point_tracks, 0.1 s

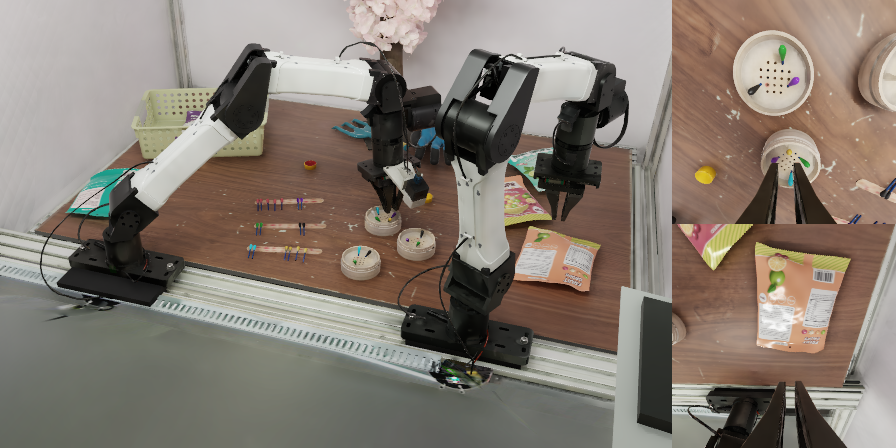R 373 -20 1261, 1 81 59, 95 17 -25, 11. L 104 -36 1427, 9 87 49, -90 28 -34, 15. Camera 828, 0 -83 -56
0: (572.0, 149.8, 1.190)
1: (549.9, 210.5, 1.265)
2: (569.3, 213.6, 1.257)
10: (387.9, 146.4, 1.369)
11: (383.2, 207.4, 1.421)
12: (399.3, 202.3, 1.433)

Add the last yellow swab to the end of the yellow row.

0: (571.9, 149.8, 1.190)
1: (549.9, 210.5, 1.265)
2: (569.1, 213.6, 1.257)
10: (387.7, 150.3, 1.373)
11: (380.8, 210.7, 1.426)
12: (397.2, 205.8, 1.439)
